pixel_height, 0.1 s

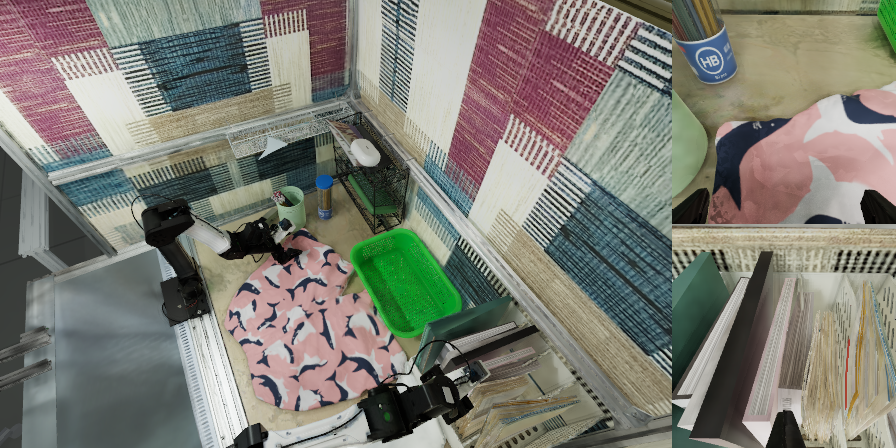R 286 829 194, 81 43 39, 43 0 -90, 0. L -158 1088 734, 76 49 42, 48 1 -88, 94. Camera 1152, 0 80 60, 100 0 0

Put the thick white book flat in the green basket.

R477379301497502508500
